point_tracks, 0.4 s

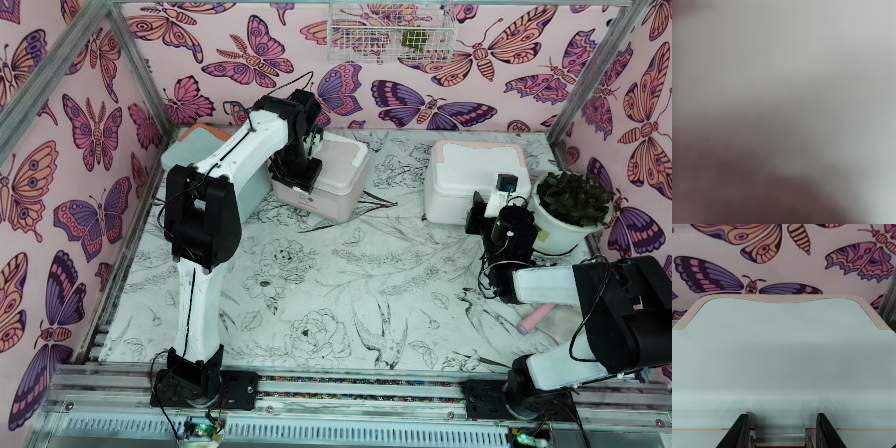R 332 -59 879, 9 -69 72, 100 7 -6, 41. L -81 -86 919, 7 43 90, 91 34 -23, 42. Camera 842, -1 -56 -83
0: (496.7, 235.8, 0.793)
1: (471.9, 196.3, 0.881)
2: (500.2, 198.0, 0.878)
10: (292.2, 156.5, 0.811)
11: (313.1, 191.2, 0.912)
12: (289.0, 182.7, 0.927)

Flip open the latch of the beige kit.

0: (496.7, 236.0, 0.793)
1: (471.7, 196.4, 0.881)
2: (500.3, 198.2, 0.878)
10: (295.6, 145.0, 0.810)
11: (306.7, 178.9, 0.915)
12: (298.8, 176.3, 0.920)
